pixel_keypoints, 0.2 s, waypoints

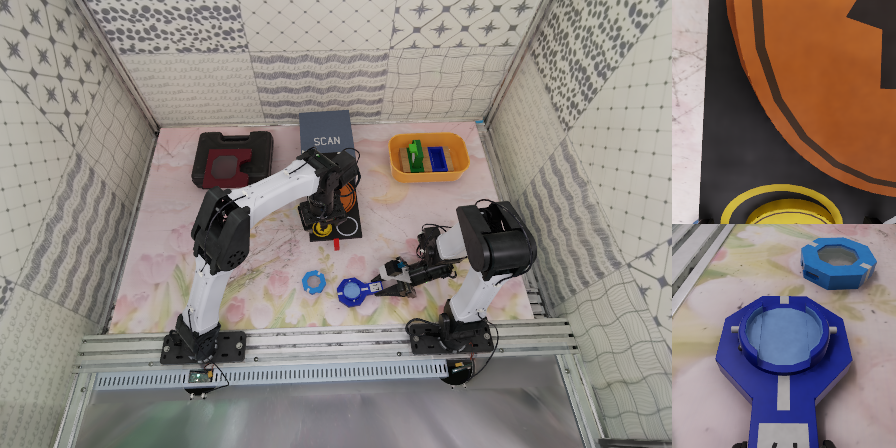R 114 169 970, -89 36 28, -20 -86 47, 30. L -34 4 972, 0 49 87, 96 -25 14, 67. Camera 941, 0 -49 -87

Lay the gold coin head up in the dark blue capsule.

R584572500544604503540584497 L486466500502497499473508501
